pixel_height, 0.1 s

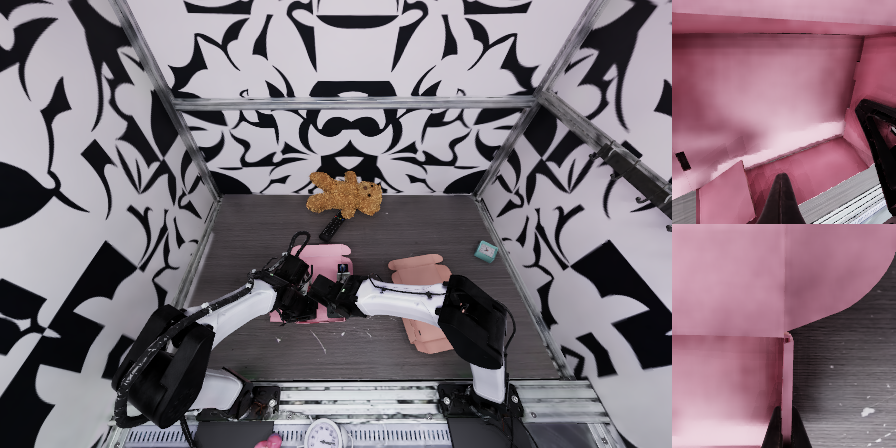R 29 774 295, 1 93 36, 100 -3 4, 6. L -63 761 260, 42 91 2, 91 -42 1, 0. Camera 802, 0 78 62, 100 0 0

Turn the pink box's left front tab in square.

R344305028500500500499 L313316041501499499500
